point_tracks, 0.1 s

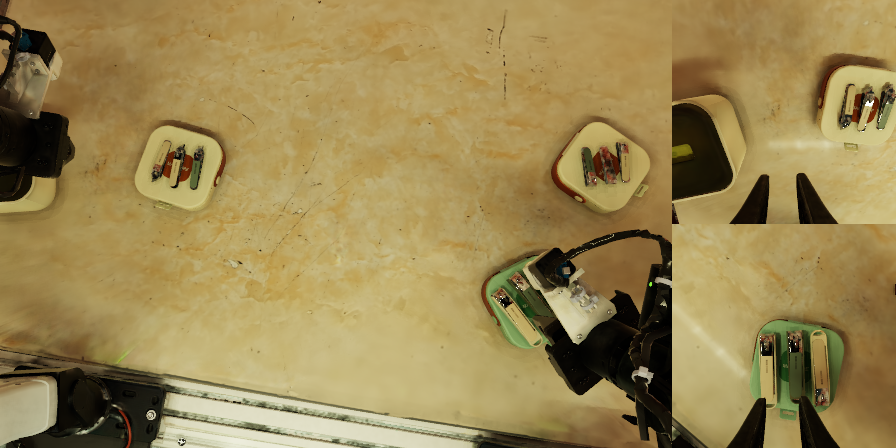R 256 110 653, -22 -16 96, 80 -59 8, 23. L -332 -88 654, 3 0 100, 99 15 -3, 19. Camera 767, 0 -18 -98
0: (625.3, 356.9, 0.538)
1: (538.0, 328.0, 0.651)
2: (566.1, 305.9, 0.655)
10: (-9.9, 133.8, 0.534)
11: (72.3, 152.6, 0.654)
12: (40.5, 147.7, 0.655)

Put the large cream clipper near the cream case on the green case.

0: (677.9, 338.4, 0.502)
1: (584.8, 317.4, 0.620)
2: (615.9, 297.0, 0.622)
10: (-9.9, 133.9, 0.534)
11: (72.6, 152.7, 0.654)
12: (40.2, 147.6, 0.655)
